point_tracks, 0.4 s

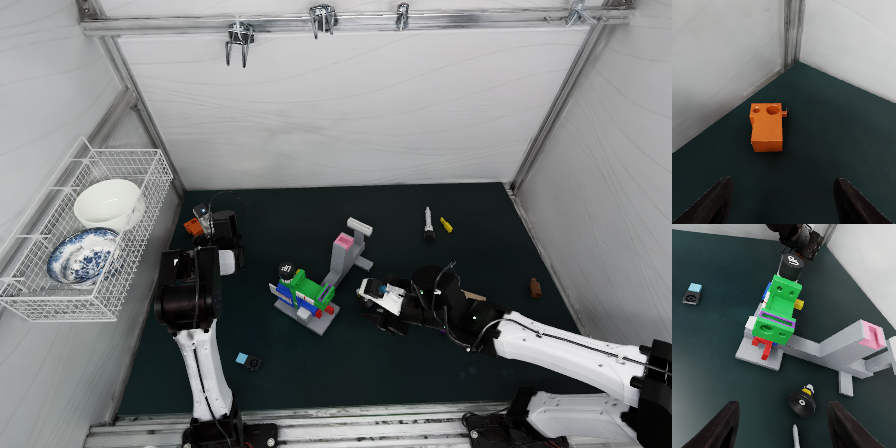R 78 170 773, -73 0 68, 33 -87 36, 63. L -369 23 1035, -58 -26 78, 76 -51 40, 75. Camera 875, -1 -64 -77
0: (420.2, 310.2, 0.691)
1: (365.9, 319.6, 0.758)
2: (377.0, 283.8, 0.788)
10: (224.3, 244.2, 0.942)
11: (225.2, 223.6, 1.054)
12: (196.0, 240.5, 1.016)

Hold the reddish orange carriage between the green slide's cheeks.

0: (420.3, 310.7, 0.691)
1: (366.0, 320.0, 0.759)
2: (377.3, 283.9, 0.789)
10: (219.8, 246.2, 0.961)
11: (218.7, 226.3, 1.072)
12: (190.2, 243.3, 1.030)
